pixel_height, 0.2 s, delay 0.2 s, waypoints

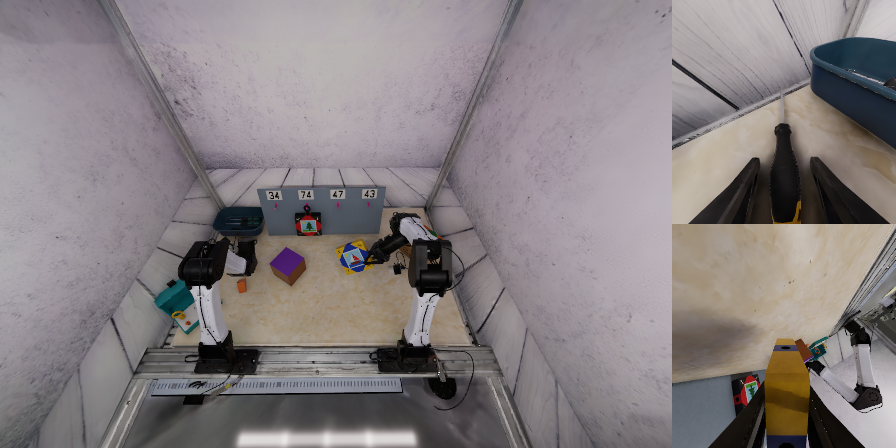R 124 767 478, -72 68 -15, -28 -49 -82, 30. L -503 874 577, -76 40 51, 56 2 83, 50. Camera 893, 0 75 66, 100 0 0

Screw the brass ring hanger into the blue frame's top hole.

R367260125501501499470 L227250060501499500499
